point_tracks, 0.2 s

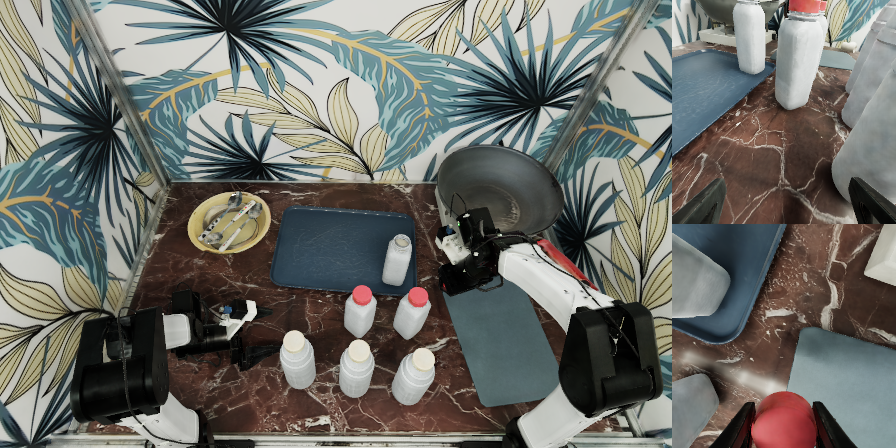R 268 139 903, -14 40 91, 93 -26 25, 41. L -145 234 850, 93 -4 35, 27 70 -66, 89. Camera 884, 1 -61 -79
0: (474.6, 268.3, 0.794)
1: (439.5, 287.4, 0.895)
2: (462.1, 279.6, 0.910)
10: (212.7, 338.2, 0.807)
11: (274.2, 353.4, 0.814)
12: (266.1, 309.6, 0.885)

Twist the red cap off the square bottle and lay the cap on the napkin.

0: (476.7, 270.2, 0.799)
1: (449.9, 283.3, 0.909)
2: (457.5, 281.0, 0.913)
10: (203.5, 345.2, 0.776)
11: (268.9, 354.8, 0.782)
12: (257.6, 307.2, 0.845)
